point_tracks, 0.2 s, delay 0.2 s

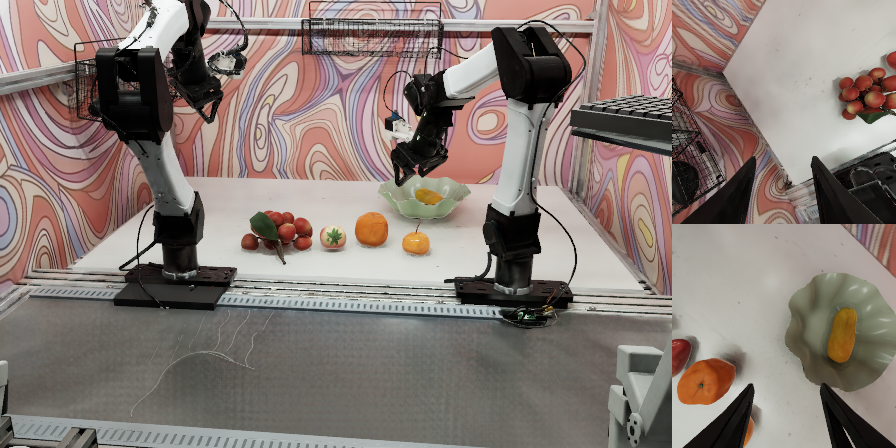R 165 -106 1429, -22 64 74, 80 -32 51, 67. L -276 -234 1316, 1 61 79, 64 61 -47, 56. Camera 503, 0 -94 -33
0: (427.7, 136.7, 1.340)
1: (395.5, 182.0, 1.407)
2: (424.7, 171.0, 1.451)
10: (190.2, 62.5, 1.221)
11: (211.5, 119.7, 1.298)
12: (191.4, 100.2, 1.334)

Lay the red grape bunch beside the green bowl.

0: (417.9, 142.6, 1.292)
1: (384.2, 194.8, 1.339)
2: (414.3, 180.3, 1.403)
10: (207.3, 86.1, 1.226)
11: (228.5, 146.3, 1.283)
12: (215.8, 127.4, 1.335)
